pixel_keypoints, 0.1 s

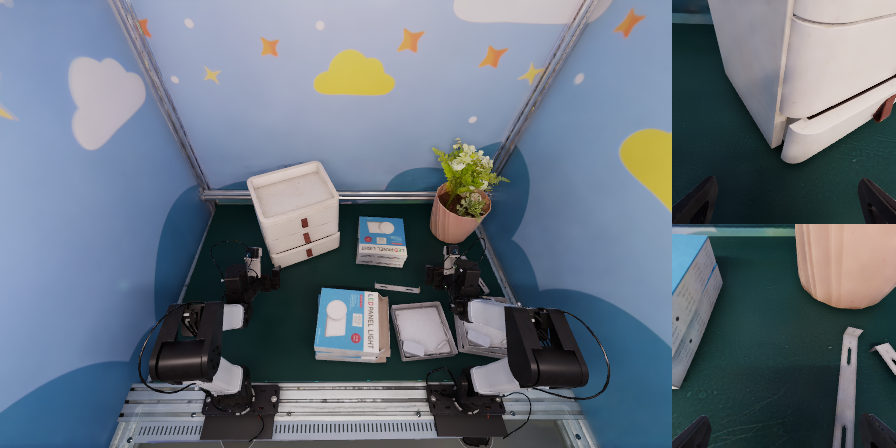R 366 153 953, 3 -29 96, 100 0 -3, 93. L -241 149 941, 18 -39 90, 98 6 -17, 93. Camera 897, 1 -65 -76

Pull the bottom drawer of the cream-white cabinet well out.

L416599495446569497417567495
